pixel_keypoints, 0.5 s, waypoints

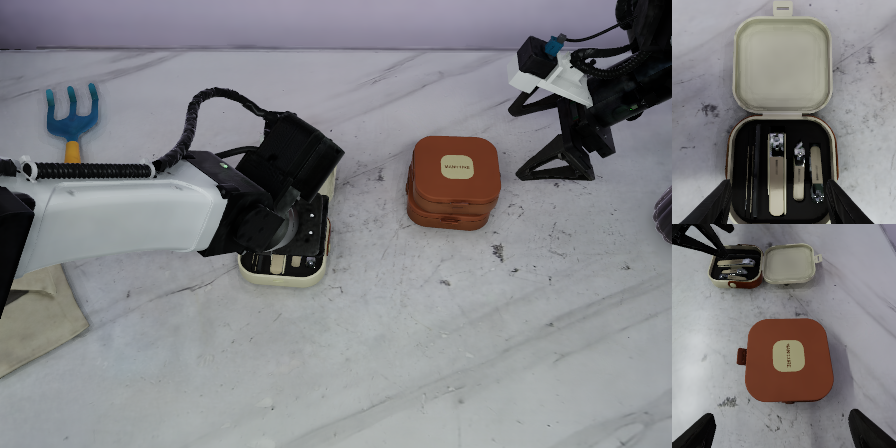R 220 -99 821, -72 36 58, 7 -81 59, 94. L -65 -2 816, 3 1 100, 100 7 -3, 65. Camera 724, -1 -59 -80

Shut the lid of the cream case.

R785301500691427502683325499 L435457514487463511412455513
